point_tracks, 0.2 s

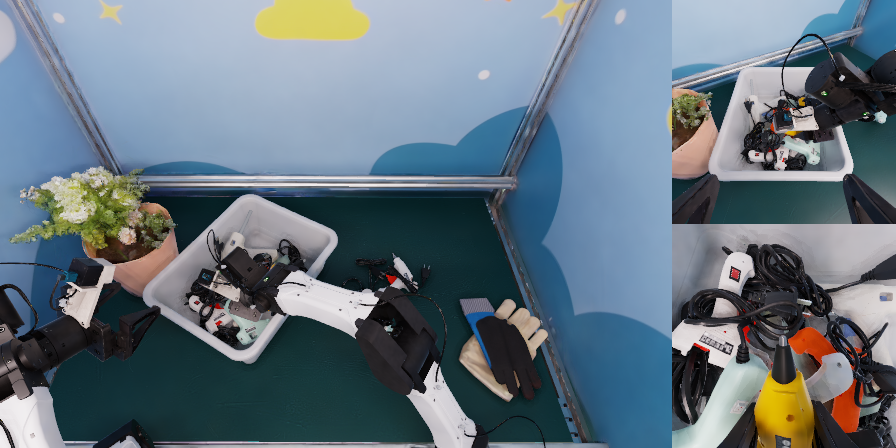R -212 165 904, -41 20 89, 30 -89 34, 38. L -334 127 641, 44 -31 84, 87 38 -32, 91. Camera 895, 1 -65 -76
0: (256.4, 293.3, 0.797)
1: (239.8, 307.3, 0.894)
2: (249.3, 283.5, 0.914)
10: (56.3, 342.5, 0.540)
11: (157.0, 316.2, 0.623)
12: (109.6, 286.6, 0.658)

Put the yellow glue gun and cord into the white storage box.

0: (256.4, 296.9, 0.803)
1: (241.7, 304.3, 0.904)
2: (244.9, 296.1, 0.912)
10: (56.2, 342.4, 0.540)
11: (157.1, 316.2, 0.623)
12: (109.3, 286.4, 0.658)
